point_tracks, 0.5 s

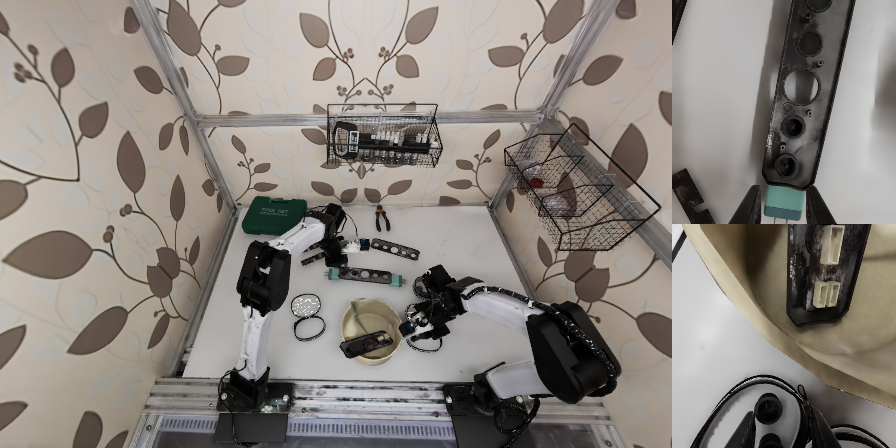R 236 323 834, -40 68 62, -41 -74 54, 32. L 27 136 957, 37 60 71, 3 76 -65, 27. Camera 887, -4 -66 -75
0: (440.3, 312.8, 0.759)
1: (420.0, 340.4, 0.820)
2: (410.2, 323.9, 0.848)
10: (330.4, 244.5, 0.872)
11: (344.2, 269.5, 0.942)
12: (343.5, 257.8, 0.973)

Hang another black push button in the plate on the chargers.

0: (440.3, 312.8, 0.759)
1: (419.9, 340.3, 0.820)
2: (410.3, 324.0, 0.848)
10: (333.6, 245.2, 0.881)
11: (345.6, 271.3, 0.948)
12: (345.4, 259.7, 0.980)
